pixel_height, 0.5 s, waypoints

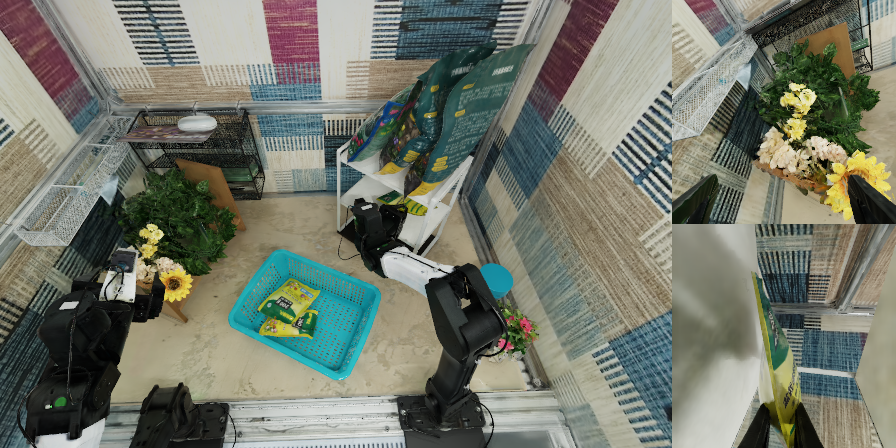R 183 659 573, 63 16 76, 11 -99 11, 18. L -419 543 303, -29 28 91, 87 48 13, 94. Camera 893, -1 78 62, 100 1 0

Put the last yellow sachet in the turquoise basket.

R354249239477486516482 L128276350
